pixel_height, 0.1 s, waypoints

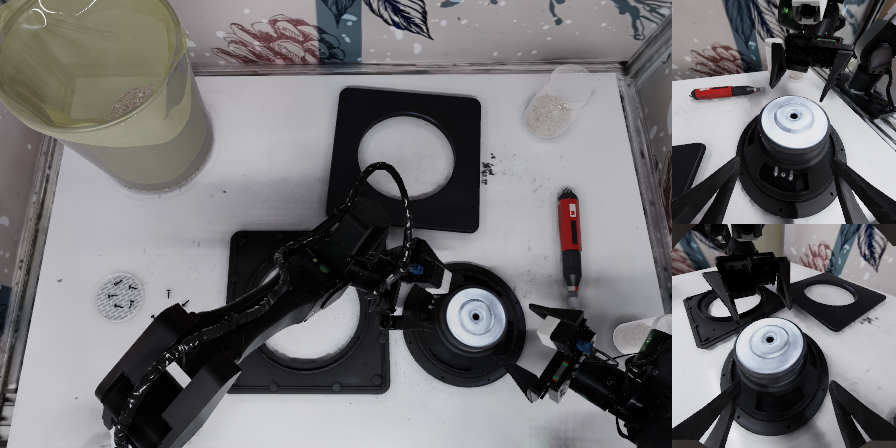R 269 758 68, -69 45 57, 64 1 77, 94. L 143 758 126, 88 39 -27, -28 -3 -96, 94. Camera 848, -1 95 31, 100 1 0

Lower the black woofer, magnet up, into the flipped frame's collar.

R509339082504498505501 L437304082499502497501
